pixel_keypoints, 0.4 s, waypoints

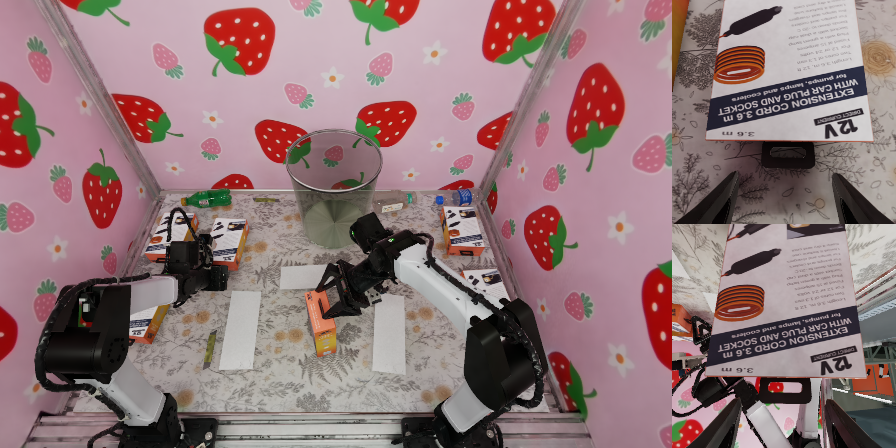R -24 172 756, -74 56 37, 26 75 -61, 65. L -351 145 981, 4 4 100, 100 5 -4, 72. Camera 885, 0 -63 -77

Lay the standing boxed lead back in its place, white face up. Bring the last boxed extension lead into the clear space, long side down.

R527581514482598511490644517 L364576520397568518368566518
